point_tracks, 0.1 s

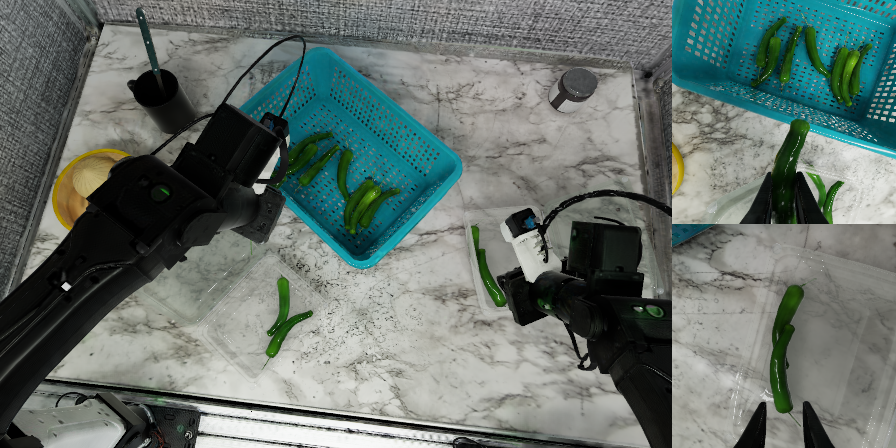R 273 86 673, -17 -8 98, 93 -34 14, 24. L -107 -31 609, 16 -8 98, 89 44 -11, 15. Camera 756, 0 -29 -96
0: (563.8, 297.5, 0.555)
1: (498.3, 283.8, 0.670)
2: (523.1, 273.8, 0.676)
10: (225.8, 204.4, 0.491)
11: (271.4, 207.3, 0.607)
12: (249.5, 196.5, 0.611)

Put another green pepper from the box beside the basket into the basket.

0: (565.5, 293.2, 0.549)
1: (499.5, 279.0, 0.664)
2: (524.1, 268.7, 0.670)
10: (245.0, 150.2, 0.513)
11: (289.1, 164.5, 0.628)
12: (271.2, 152.5, 0.633)
